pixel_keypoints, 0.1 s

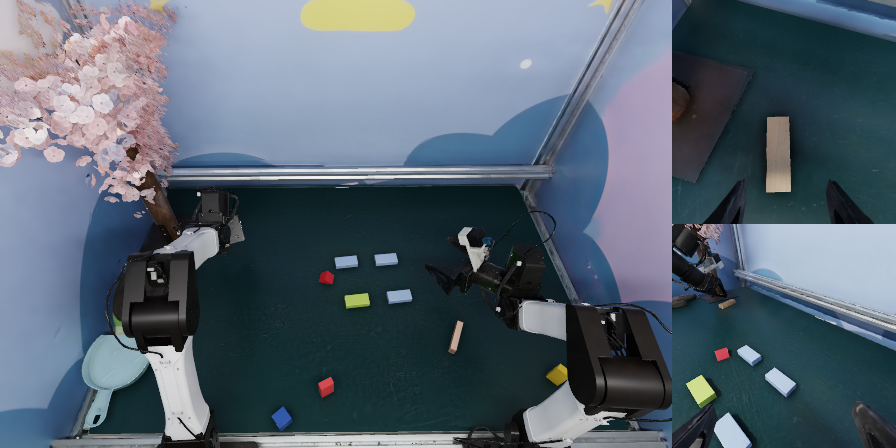R 246 71 883, -74 -38 55, 66 -57 49, 95. L -309 20 1030, -23 -2 97, 94 -25 21, 59. Camera 876, 0 -63 -77

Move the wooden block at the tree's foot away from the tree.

R654580500591569498618522502 L382511499397502498371513499
